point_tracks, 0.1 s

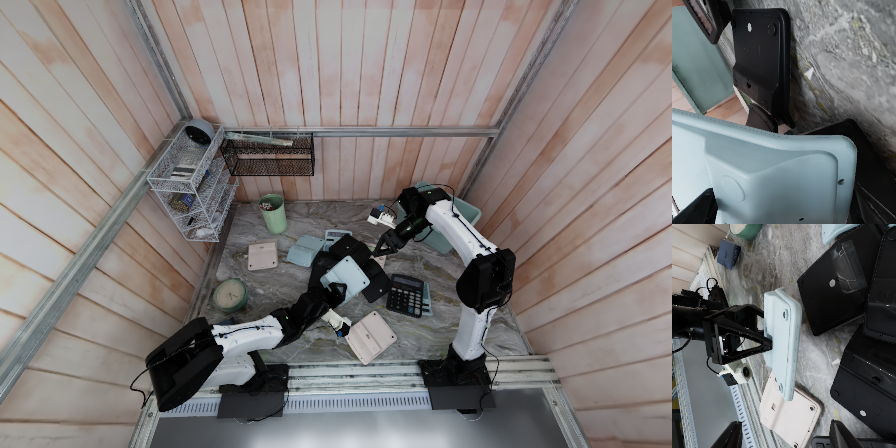R 134 88 792, -70 62 36, 38 -10 92, 50. L 3 233 837, 55 -19 82, -58 62 53, 78. Camera 893, 0 -63 -78
0: (408.5, 228.5, 0.749)
1: (375.7, 253.8, 0.760)
2: (380.5, 249.4, 0.824)
10: (314.8, 309.8, 0.740)
11: (328.6, 299.8, 0.863)
12: (345.4, 286.1, 0.812)

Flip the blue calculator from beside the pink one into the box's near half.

0: (403.9, 232.9, 0.743)
1: (370.6, 258.3, 0.743)
2: (375.2, 255.0, 0.809)
10: (316.9, 307.2, 0.724)
11: (335.8, 291.7, 0.836)
12: (348.0, 283.0, 0.787)
